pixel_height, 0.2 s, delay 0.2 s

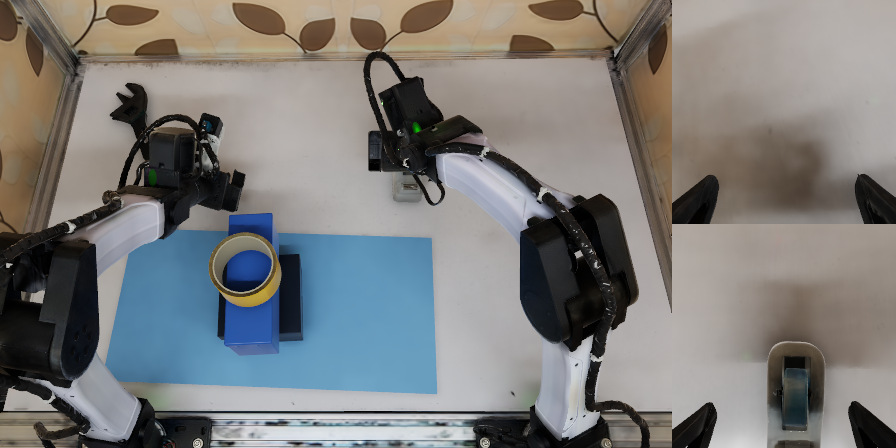R 111 783 474, -3 86 51, 100 2 1, 93. L -231 812 448, 12 76 63, 95 9 -29, 93. Camera 857, -1 92 40, 100 1 0

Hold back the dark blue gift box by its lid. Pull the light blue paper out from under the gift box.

R416149133495502497501 L248169045479525510495
